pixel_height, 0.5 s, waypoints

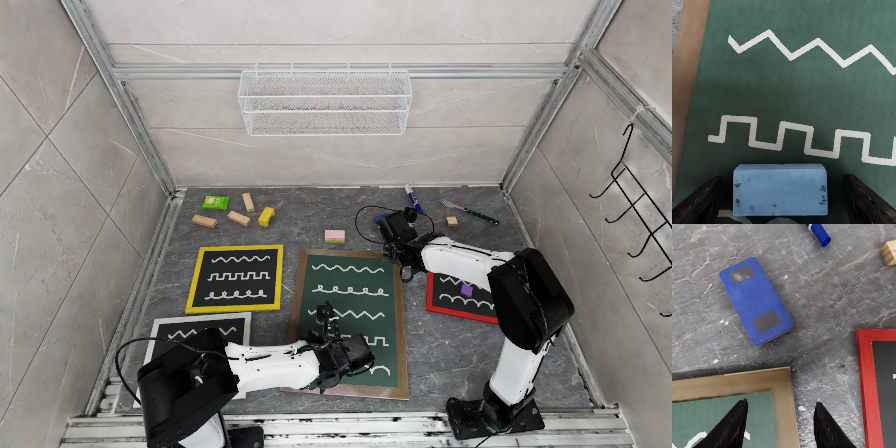R 187 818 553, 11 79 60, 98 2 -20, 49. L -16 867 290, -3 87 50, 100 0 7, 84. Camera 898, 1 78 62, 100 -1 0

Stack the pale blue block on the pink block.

R465275074510518500501 L326352030500500500501
